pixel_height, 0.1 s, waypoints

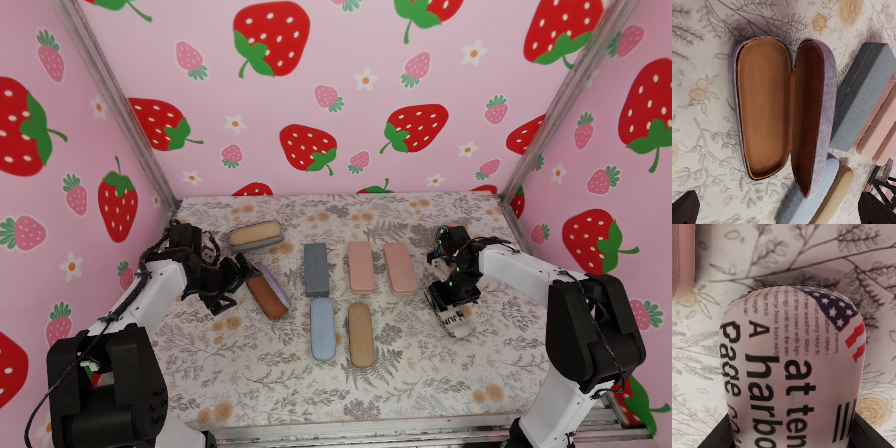R 303 774 391, 0 100 4, 95 -1 31, 61. L -209 696 391, 46 83 32, 66 -56 50, 95. Camera 805, 1 76 65, 100 -2 0

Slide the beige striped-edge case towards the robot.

R449308034495499500479 L244287110500499500501
